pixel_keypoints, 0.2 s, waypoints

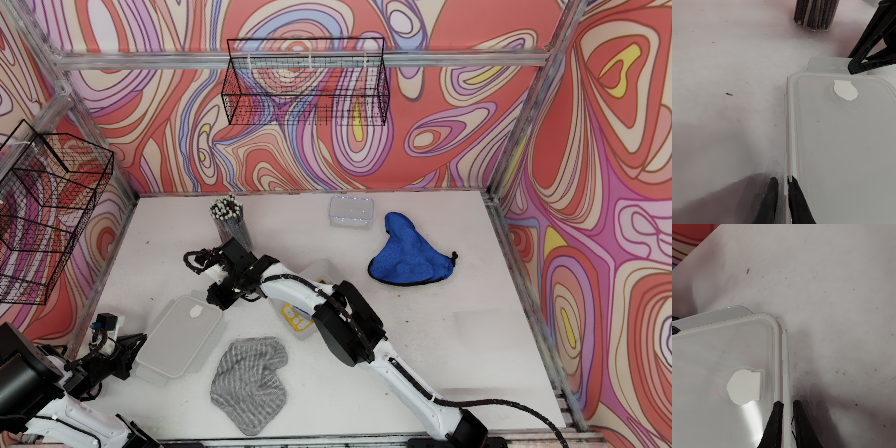R -318 191 987, -72 42 56, 40 -41 82, 5. L -469 275 921, 39 -32 86, 92 22 -34, 6. Camera 905, -1 -63 -77

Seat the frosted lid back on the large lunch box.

R403586496374611498378606492 L259720500309673501303670499
